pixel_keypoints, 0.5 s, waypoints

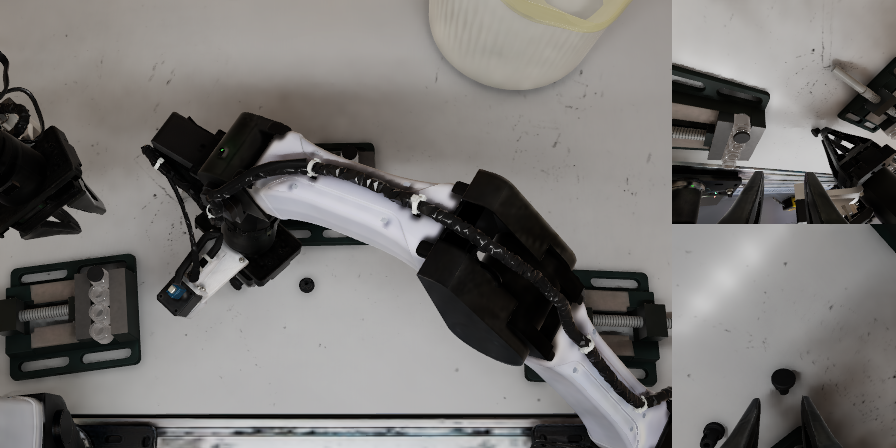R -105 52 881, -15 49 86, -73 -64 24, 28. L -263 -10 791, 36 37 86, 80 -60 -8, 28. Camera 878, -1 -33 -94

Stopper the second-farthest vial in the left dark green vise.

R415489498425588498394544499 L153389490263411493241479488
